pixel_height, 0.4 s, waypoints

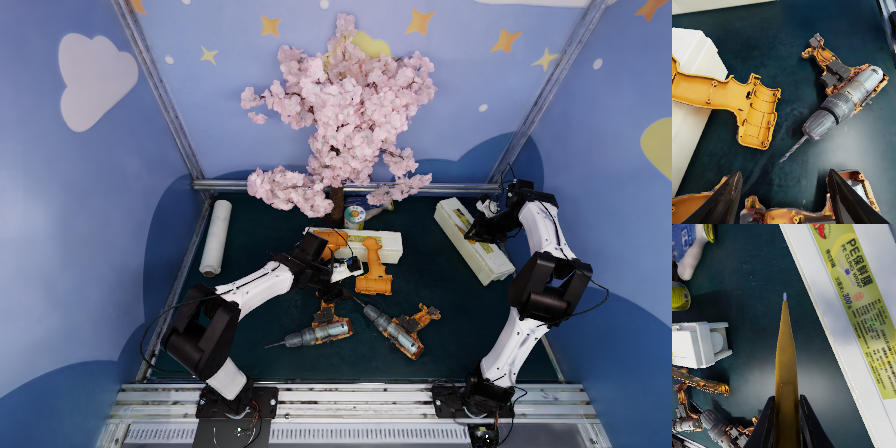R 438 726 555, -32 90 28, 92 37 -11, 17. L 43 768 402, 73 67 10, 11 2 -99, 70. Camera 882, 1 77 64, 100 -1 0

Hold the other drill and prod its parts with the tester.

R474216142549464466483 L336275096496427504501
